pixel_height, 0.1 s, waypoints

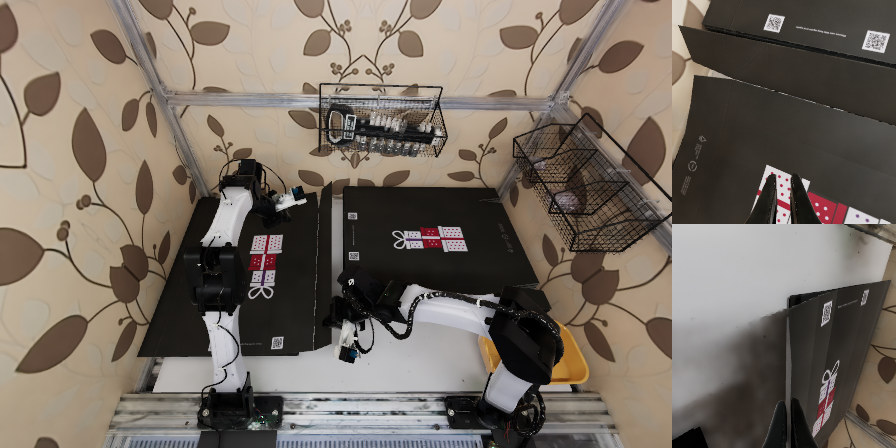R -17 793 318, -66 75 0, -75 -66 -1, 2. L -144 713 618, 48 82 33, 31 19 -93, 9. Camera 885, 1 77 64, 100 -1 0

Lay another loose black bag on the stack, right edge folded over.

R315322083498497502498 L288218172499501500499
